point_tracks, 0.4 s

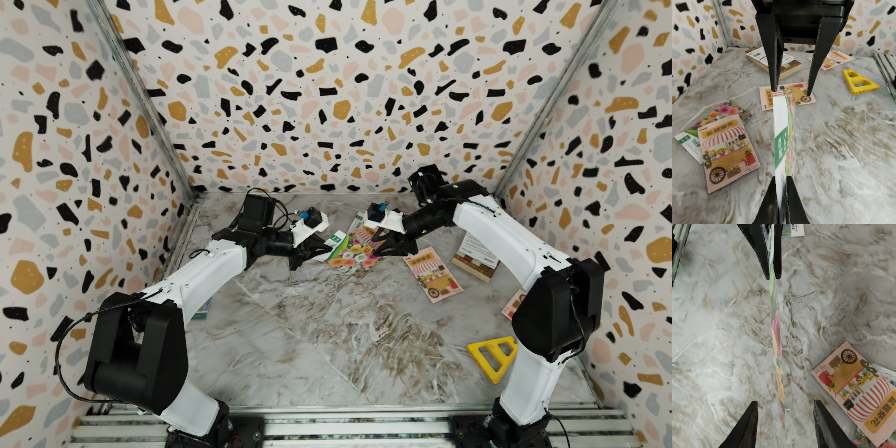R 101 53 722, -71 45 53, 0 -76 65, 40. L -22 58 707, 89 13 43, 20 75 -63, 5. Camera 795, 1 -64 -77
0: (419.5, 223.5, 0.658)
1: (378.4, 255.9, 0.703)
2: (376.1, 236.1, 0.742)
10: (277.9, 243.2, 0.655)
11: (327.7, 252.3, 0.699)
12: (325.9, 244.1, 0.715)

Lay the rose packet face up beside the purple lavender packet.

0: (438.9, 222.1, 0.658)
1: (398.0, 259.0, 0.703)
2: (400.0, 232.6, 0.766)
10: (272.8, 244.4, 0.650)
11: (321.4, 250.2, 0.707)
12: (318.7, 244.6, 0.721)
